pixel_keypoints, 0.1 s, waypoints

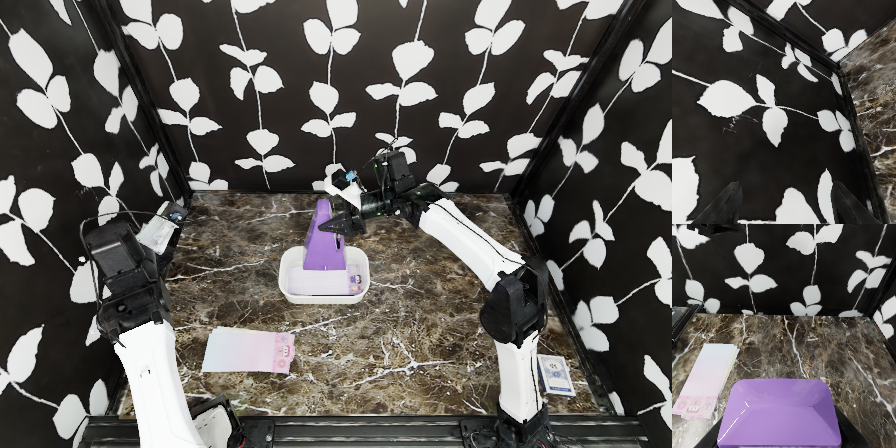R -27 -15 783, -94 23 25, -3 -78 63, 56. L -389 21 673, -45 -43 78, 57 54 62, 60. Camera 878, 2 -64 -77

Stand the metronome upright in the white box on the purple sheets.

R535478519485508532485490501 L302565500321531500283500500
